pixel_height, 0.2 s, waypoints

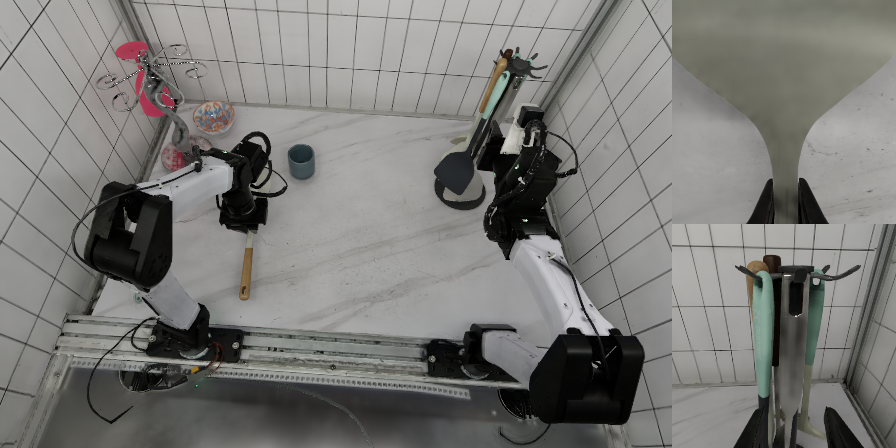R 349 547 555, 14 0 99, 99 -3 -14, 37. L -185 810 466, 2 100 2, 100 -2 1, 14. Camera 867, 2 86 51, 100 -3 0

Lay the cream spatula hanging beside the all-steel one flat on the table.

R505128320500500500500 L249232057497498503486
